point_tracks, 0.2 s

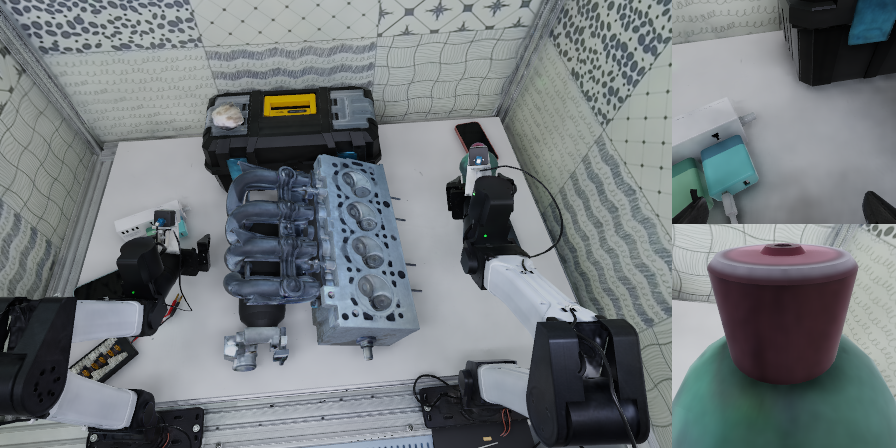R 292 -90 811, 25 -62 74, 94 -3 -34, 70. L -332 30 881, 5 -53 84, 100 8 0, 88. Camera 826, -1 -53 -85
0: (480.0, 215.4, 0.722)
1: (455.9, 181.4, 0.826)
2: (502.8, 178.6, 0.796)
10: (163.9, 272.1, 0.780)
11: (210.4, 239.6, 0.881)
12: (162.0, 235.7, 0.882)

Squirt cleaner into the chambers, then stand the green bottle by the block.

0: (487.4, 209.3, 0.746)
1: (468.2, 167.5, 0.829)
2: (492.7, 168.8, 0.823)
10: (163.8, 272.0, 0.780)
11: (210.4, 239.5, 0.881)
12: (162.0, 235.6, 0.881)
